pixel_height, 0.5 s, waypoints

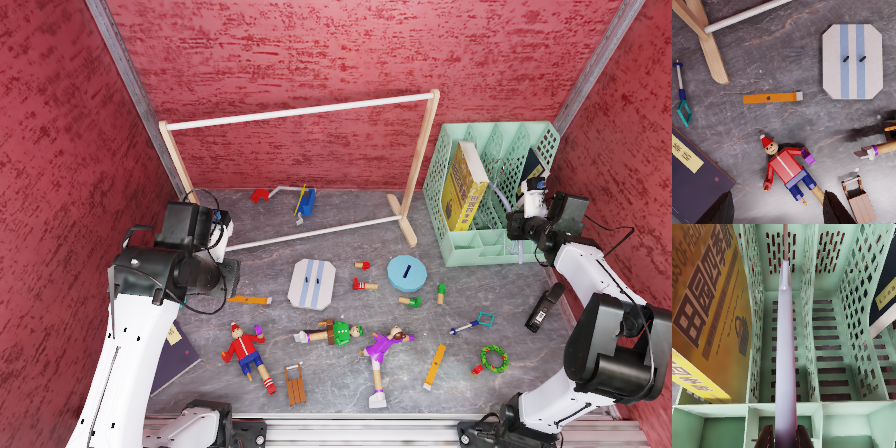R 468 684 591, -5 55 83, 100 0 6, 10. L -208 598 353, 6 88 48, 99 1 -14, 50. Camera 890, 1 77 63, 100 -2 0

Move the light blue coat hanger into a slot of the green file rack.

R508216190500500500490 L223277293500500500499
